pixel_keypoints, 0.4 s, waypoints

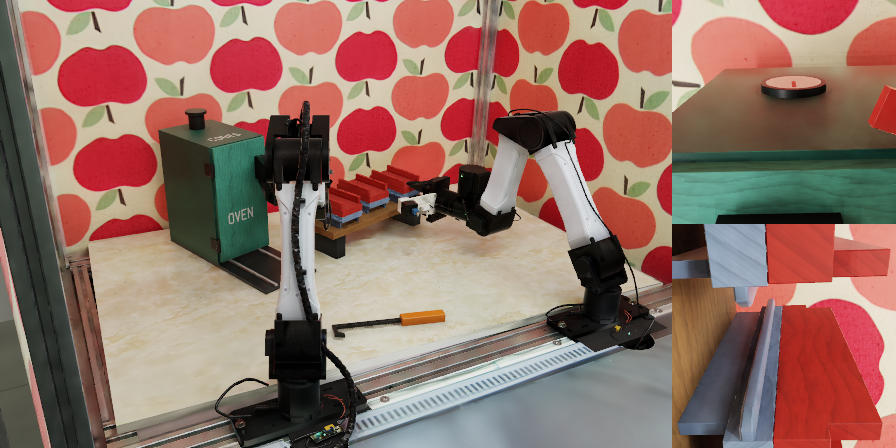R 186 -82 1529, -69 -29 67, 0 -92 -40, 30. L -156 -117 1338, -62 -30 72, 0 92 39, 50. Camera 632, 0 -92 -40

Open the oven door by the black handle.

R614470500575460498576440502 L458438486429434489428391489
